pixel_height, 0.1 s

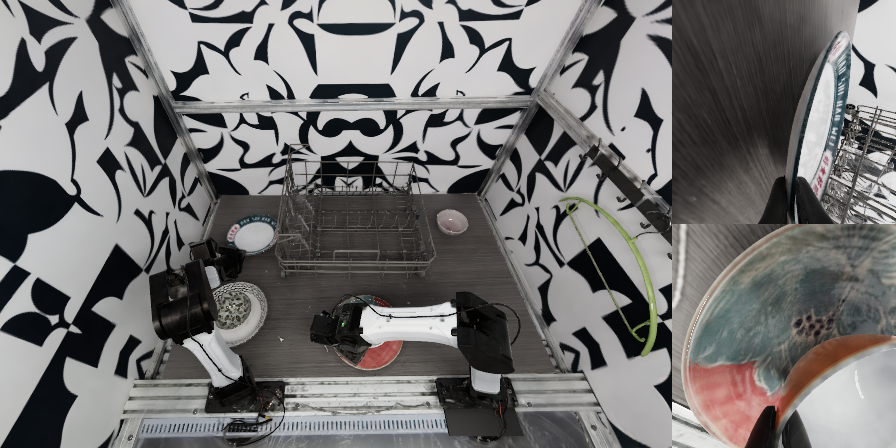R 63 829 240, 15 97 20, 56 -25 79, 4. L -330 840 543, 22 59 77, 10 -80 59, 5. Camera 885, 0 78 63, 100 0 0

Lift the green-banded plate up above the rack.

R358343054499500502496 L240247073510502503495
